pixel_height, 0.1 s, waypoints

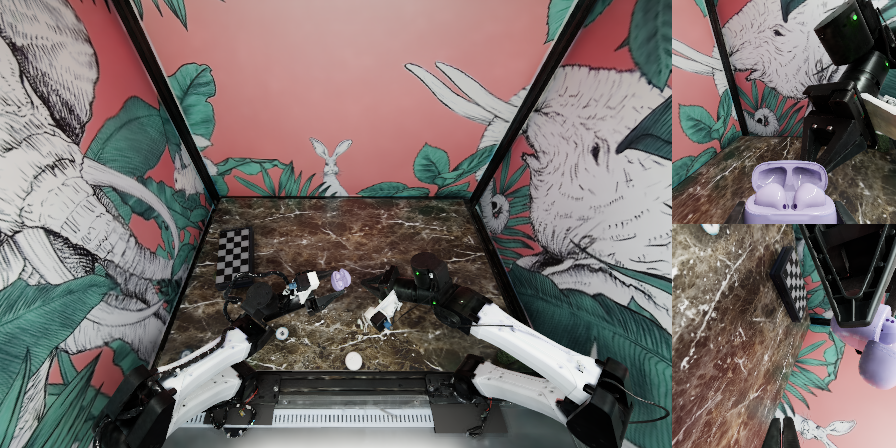R 83 659 336, -82 44 36, -37 -89 26, 0. L 1 629 323, 93 -12 34, 36 18 -92, 49. Camera 887, 0 77 63, 100 0 0

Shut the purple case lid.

R359279248511495518500 L335284248497499502489
